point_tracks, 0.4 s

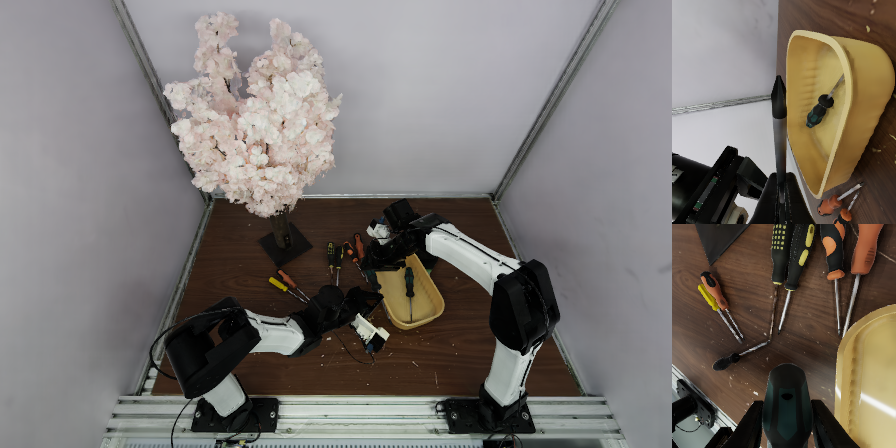R 97 123 869, -53 49 69, 83 15 53, 33. L 111 199 810, 84 -19 51, -27 67 69, 5. Camera 881, 0 -64 -77
0: (397.9, 248.6, 0.786)
1: (362.5, 266.2, 0.855)
2: (376.9, 267.6, 0.883)
10: (340.2, 313.6, 0.748)
11: (375.8, 300.7, 0.819)
12: (379.2, 296.0, 0.801)

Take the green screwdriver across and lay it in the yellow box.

0: (397.9, 248.7, 0.787)
1: (364.7, 266.4, 0.860)
2: (375.5, 267.3, 0.881)
10: (340.1, 313.3, 0.748)
11: (373.8, 303.3, 0.828)
12: (381.4, 292.7, 0.790)
